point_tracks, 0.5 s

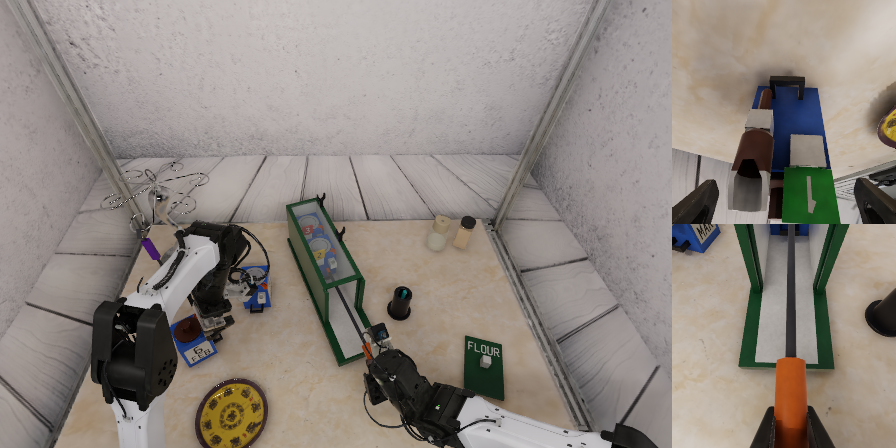R 84 302 783, -30 -6 95, 92 -26 28, 20. L -304 216 819, -36 75 55, 56 65 -52, 94. Camera 863, 2 -69 -72
0: (400.5, 389.7, 0.669)
1: (366.3, 365.9, 0.777)
2: (382.5, 359.2, 0.789)
10: (211.9, 283.6, 0.753)
11: (212.5, 338.5, 0.790)
12: (194.1, 299.6, 0.849)

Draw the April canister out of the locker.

0: (397.1, 384.7, 0.676)
1: (366.7, 359.6, 0.786)
2: (374.8, 356.3, 0.792)
10: (258.7, 303.5, 0.672)
11: (272.0, 330.6, 0.777)
12: (223.8, 308.3, 0.762)
